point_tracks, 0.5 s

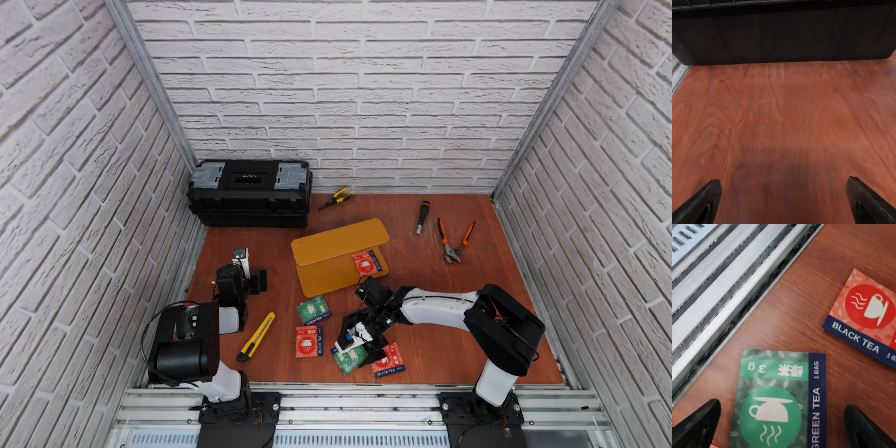R 47 348 866, -54 73 41, -53 -68 51, 89. L -284 148 990, -8 -37 93, 100 1 9, 89. Camera 931, 0 -61 -79
0: (378.5, 322.6, 0.817)
1: (363.9, 366.4, 0.838)
2: (342.2, 332.0, 0.893)
10: (239.1, 291.8, 0.879)
11: (264.4, 270.2, 0.994)
12: (229.5, 270.4, 0.985)

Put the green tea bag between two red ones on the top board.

0: (378.5, 326.6, 0.834)
1: (364.2, 369.5, 0.854)
2: (343.4, 335.4, 0.912)
10: (239.1, 291.8, 0.878)
11: (264.4, 270.2, 0.994)
12: (229.5, 270.4, 0.985)
